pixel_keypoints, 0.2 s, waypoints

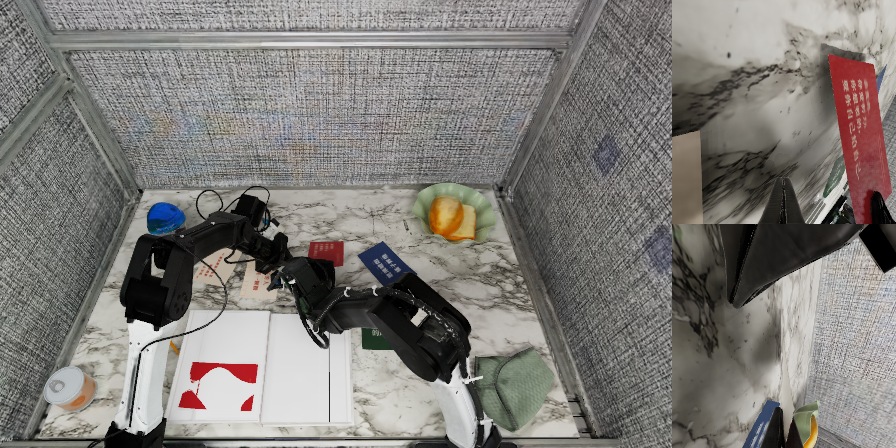R -32 101 980, 6 -39 92, -1 -92 -39, 1. L -110 107 1033, 70 43 57, 71 -56 -44, 0. Camera 888, 0 -64 -77

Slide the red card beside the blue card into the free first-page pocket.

R482595489487557487487550490 L418520478460541478455547480
